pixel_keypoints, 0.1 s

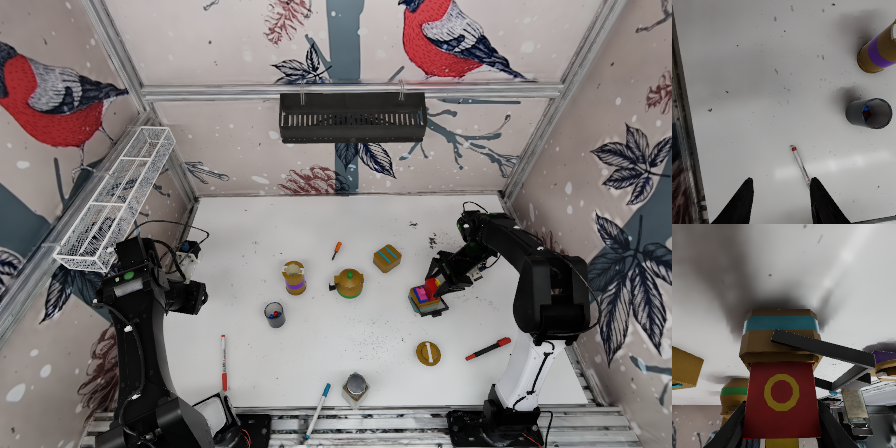R 265 168 898, -51 66 55, 26 73 -63, 44. L -324 168 762, 7 26 96, 99 13 -11, 40. Camera 883, -1 -64 -77

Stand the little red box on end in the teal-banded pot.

R628555510592582506600606514 L331604500374611499348605500
